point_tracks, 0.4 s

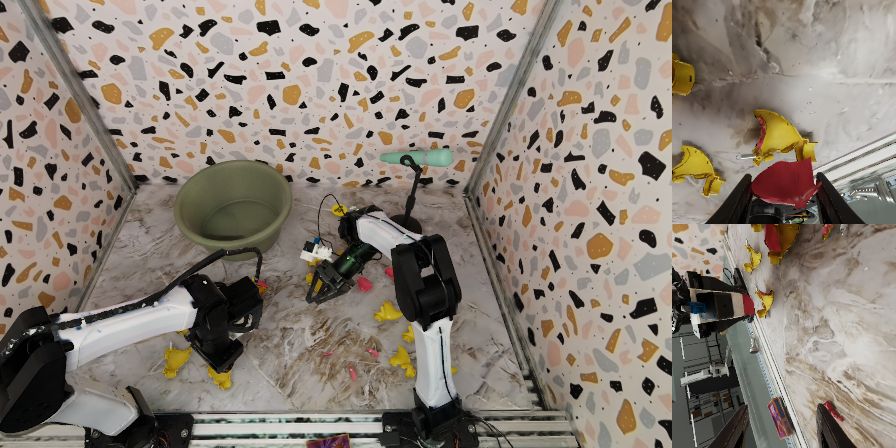R -48 175 844, -69 72 6, 35 26 90, 48. L -258 304 790, -11 72 68, 78 49 -39, 44. Camera 876, 3 -65 -76
0: (350.7, 261.7, 0.837)
1: (309.8, 296.8, 0.813)
2: (321.2, 298.9, 0.874)
10: (213.4, 333.1, 0.708)
11: (229.6, 370.2, 0.777)
12: (210.8, 351.7, 0.802)

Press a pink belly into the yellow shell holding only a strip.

0: (350.7, 261.7, 0.837)
1: (309.7, 296.8, 0.813)
2: (321.2, 298.9, 0.875)
10: (211.3, 335.4, 0.708)
11: (218.9, 367.1, 0.783)
12: (213.0, 361.3, 0.791)
